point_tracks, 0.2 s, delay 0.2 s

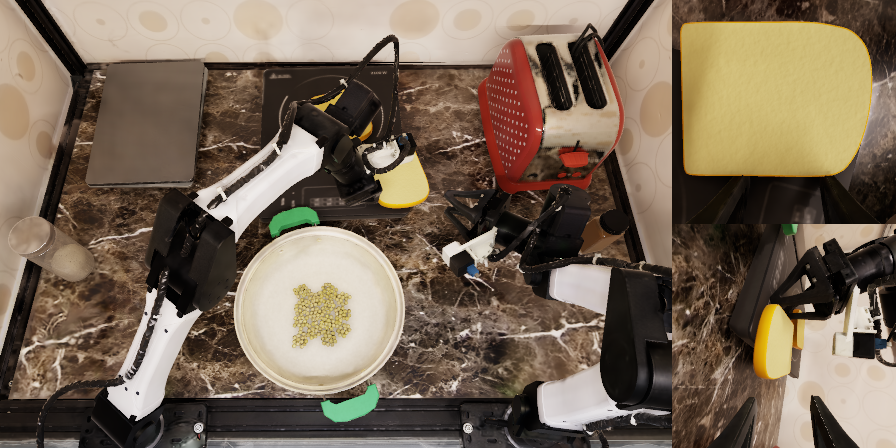R 202 -33 825, -78 -41 48, -16 -61 -78, 42. L 58 -70 882, 40 28 87, 27 87 -41, 54. Camera 847, -1 -40 -92
0: (518.0, 234.0, 0.767)
1: (451.4, 216.1, 0.849)
2: (452.5, 193.5, 0.801)
10: (342.5, 160.4, 0.778)
11: (373.4, 203.1, 0.867)
12: (361.5, 169.9, 0.897)

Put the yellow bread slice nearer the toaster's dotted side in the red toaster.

10: (343.5, 159.5, 0.776)
11: (373.7, 201.1, 0.868)
12: (360.6, 167.8, 0.897)
